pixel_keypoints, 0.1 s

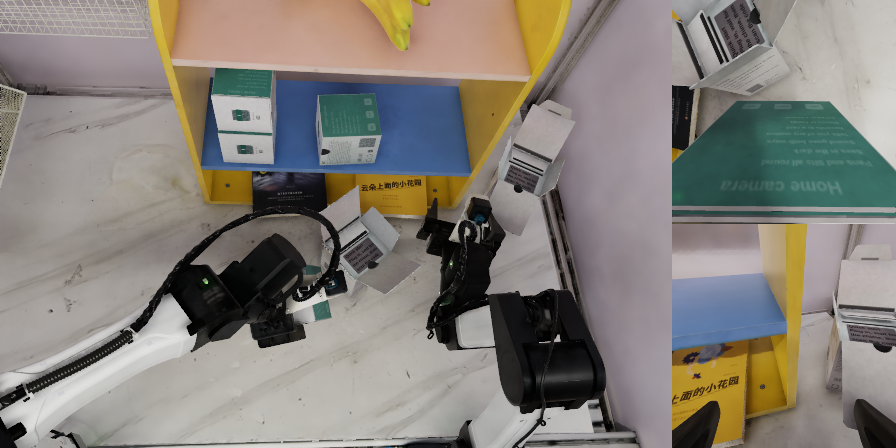R 229 -24 971, 18 -78 59, 97 23 0, 94. L -70 115 825, 31 10 94, 22 96 -17, 81. Camera 950, 8 -42 -90

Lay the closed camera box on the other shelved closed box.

R621562500 L428597453480608464457527447
